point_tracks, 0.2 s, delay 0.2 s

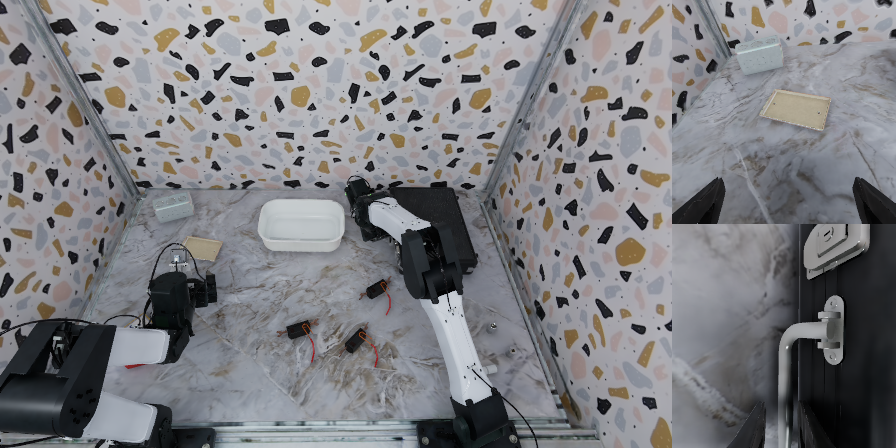R 151 24 1092, 41 22 88, 89 -31 -34, 21. L -362 128 893, -24 -40 88, 97 -5 24, 94. Camera 855, 3 -66 -75
0: (373.8, 223.1, 0.986)
1: (380.2, 234.2, 1.099)
2: (393.2, 230.0, 1.085)
10: (181.3, 306.0, 0.787)
11: (212.2, 274.7, 0.906)
12: (162.5, 278.7, 0.879)

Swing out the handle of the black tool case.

0: (374.4, 224.2, 0.989)
1: (383.8, 234.9, 1.099)
2: (390.0, 232.9, 1.092)
10: (181.3, 306.0, 0.787)
11: (212.2, 274.6, 0.906)
12: (162.5, 278.7, 0.879)
